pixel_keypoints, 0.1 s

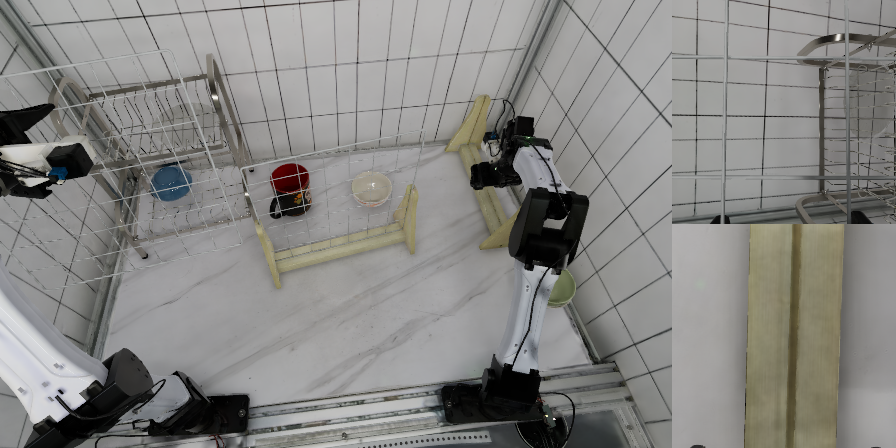R 426 -119 1041, 0 16 99, 99 -11 2, 74. L -378 -128 500, 25 -66 71, 10 75 66, 52. Camera 864, -3 -55 -83

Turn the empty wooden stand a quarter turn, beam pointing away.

R675404450635419459673413456 L143434500230375475216343528
